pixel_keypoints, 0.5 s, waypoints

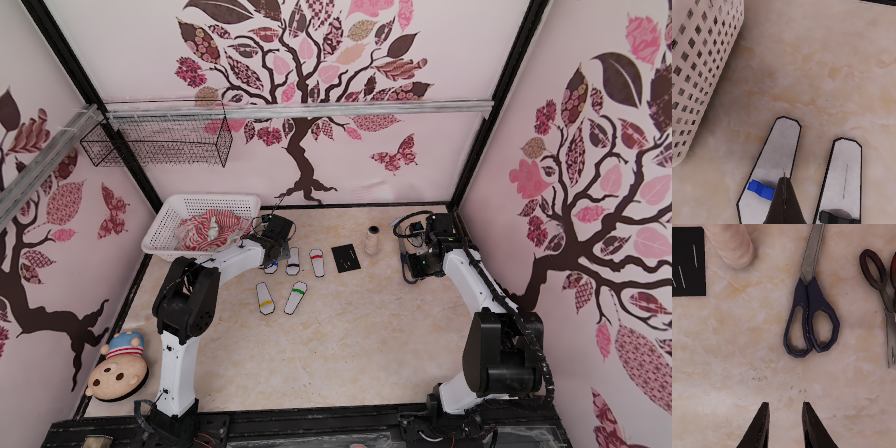R 235 127 894, -9 30 95, 97 -17 14, 26. L -207 90 1034, -15 9 98, 97 -18 17, 0. Camera 894, 0 -66 -75

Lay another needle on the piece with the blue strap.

R597554500572569499589563501 L435543517440542515434543516
